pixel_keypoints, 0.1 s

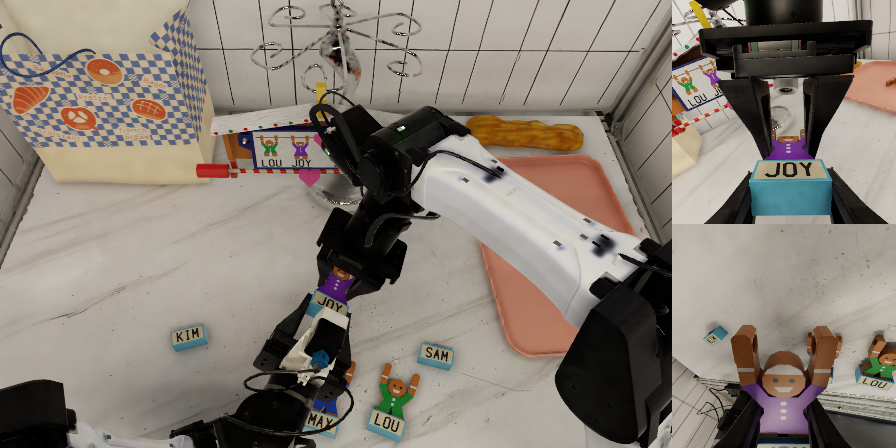R 2 79 635, -38 66 65, 88 47 4, 35. L -14 112 612, 35 -73 59, 88 47 5, 47. Camera 714, 1 -56 -83

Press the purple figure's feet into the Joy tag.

R542497501495582504509593502 L449769500518657501459610499
